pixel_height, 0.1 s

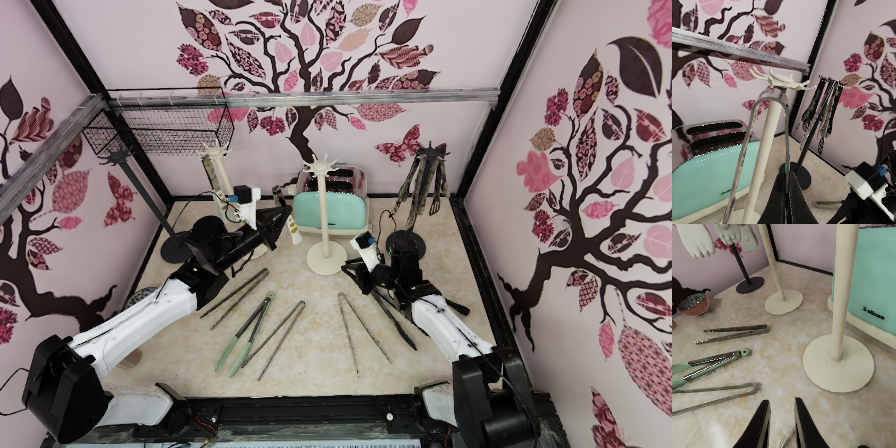R 20 705 433, -79 38 49, 59 23 77, 19. L -124 529 479, 72 -5 69, 66 -25 -70, 3. Camera 883, -1 77 64, 100 2 0

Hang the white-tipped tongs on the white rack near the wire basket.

R360267146492516476501 L282197354496469504497
